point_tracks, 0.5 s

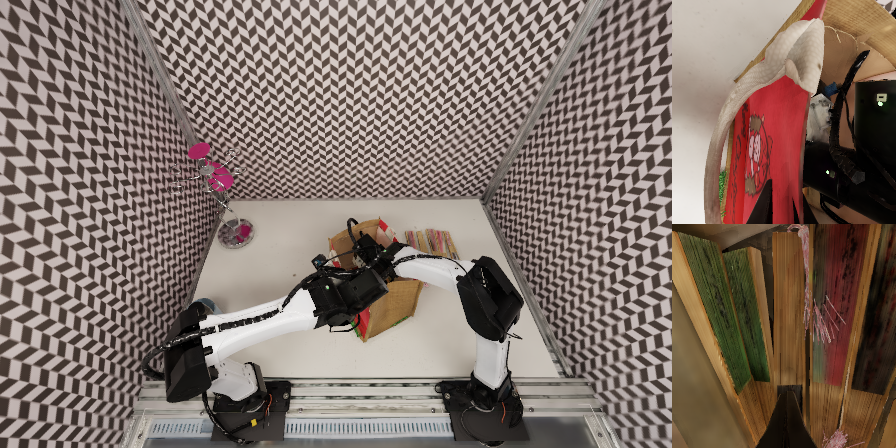R 79 219 889, -30 58 76, 91 -5 40, 0. L 34 161 746, 11 -8 99, 74 -66 -14, 12. Camera 872, -1 -64 -77
0: (375.7, 275.5, 0.799)
1: (357.6, 292.3, 0.885)
2: (363.1, 291.4, 0.893)
10: (345.3, 299.0, 0.628)
11: (353.1, 279.7, 0.744)
12: (344.3, 287.2, 0.749)

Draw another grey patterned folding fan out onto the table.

0: (374.6, 278.3, 0.800)
1: (362.8, 293.5, 0.896)
2: (368.4, 292.0, 0.902)
10: (345.2, 299.1, 0.628)
11: (351.4, 281.1, 0.745)
12: (345.9, 285.8, 0.748)
